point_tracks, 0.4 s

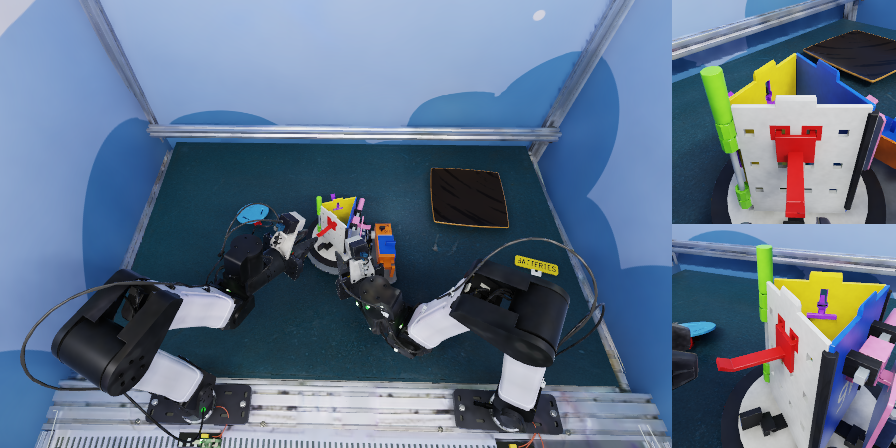R 21 68 838, -38 -65 66, 92 -31 22, 30. L -63 30 839, 65 -47 60, 74 57 -35, 24. Camera 847, 0 -57 -82
0: (368.7, 296.1, 0.759)
1: (335.1, 257.9, 0.832)
2: (355.5, 250.6, 0.843)
10: (267.4, 266.1, 0.767)
11: (315.1, 243.0, 0.832)
12: (300.9, 231.5, 0.847)

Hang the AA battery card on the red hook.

0: (368.7, 296.1, 0.759)
1: (335.0, 257.9, 0.832)
2: (355.6, 250.6, 0.843)
10: (267.1, 267.7, 0.767)
11: (315.5, 246.2, 0.832)
12: (301.4, 234.0, 0.848)
